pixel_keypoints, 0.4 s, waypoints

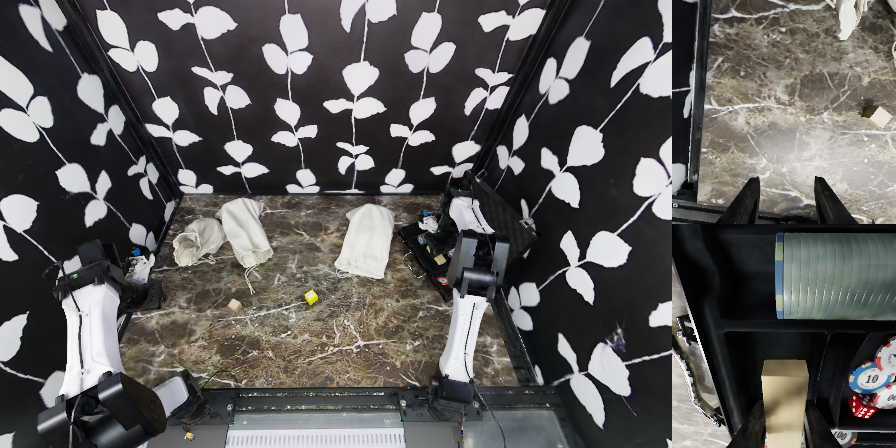R 334 97 990, 0 66 75, 92 -28 26, 24. L -454 190 750, -5 35 94, 99 -12 10, 40. Camera 877, 1 -63 -77

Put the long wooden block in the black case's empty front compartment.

R607516523591554521605546524 L291604500335610501306615500
